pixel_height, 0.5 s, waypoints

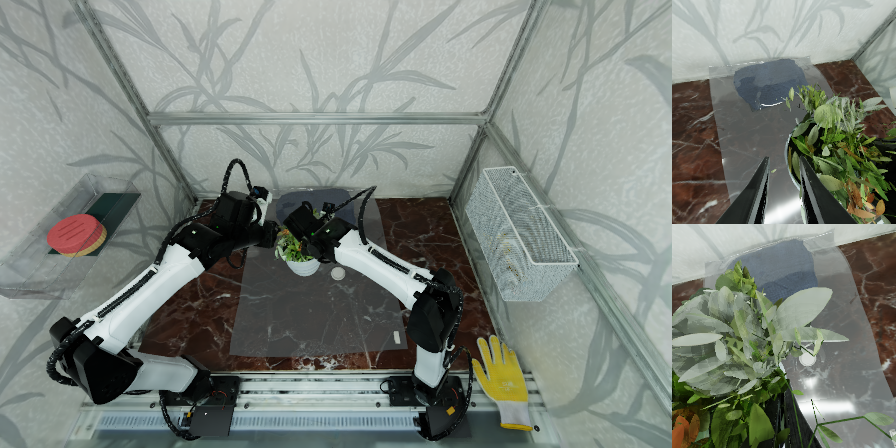R -45 662 468, -3 81 59, 98 13 -13, 6. L -180 598 479, 32 67 67, 94 -14 -30, 31. Camera 883, -1 77 64, 100 1 0

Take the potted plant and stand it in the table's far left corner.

R323246219499500499494 L283237219500500500499
